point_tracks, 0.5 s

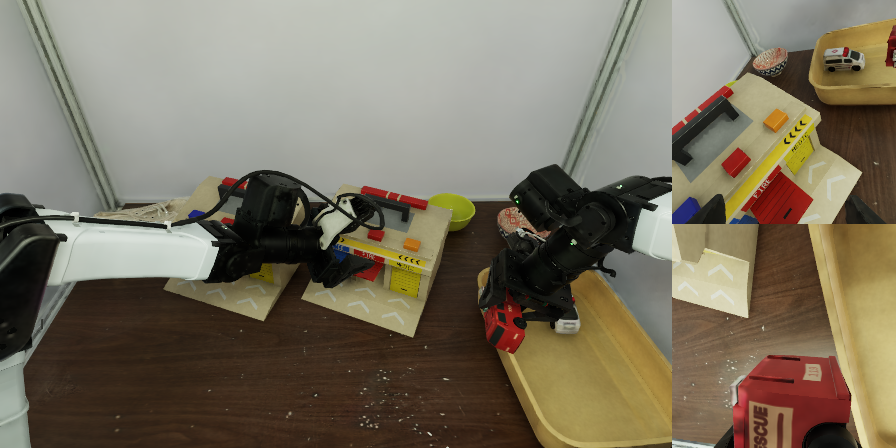R 250 126 655, -28 61 75, 93 37 5, 48. L 38 36 714, 82 5 57, 31 80 -51, 68. Camera 669, 0 -78 -63
0: (552.8, 265.0, 0.566)
1: (480.7, 299.2, 0.654)
2: (521.6, 315.4, 0.657)
10: (295.0, 244.1, 0.646)
11: (368.0, 268.6, 0.691)
12: (350.1, 224.3, 0.737)

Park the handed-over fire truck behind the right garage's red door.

0: (524.5, 275.4, 0.562)
1: (456.4, 322.3, 0.624)
2: (467.9, 324.4, 0.635)
10: (277.5, 269.3, 0.635)
11: (352.7, 305.0, 0.661)
12: (354.7, 248.3, 0.683)
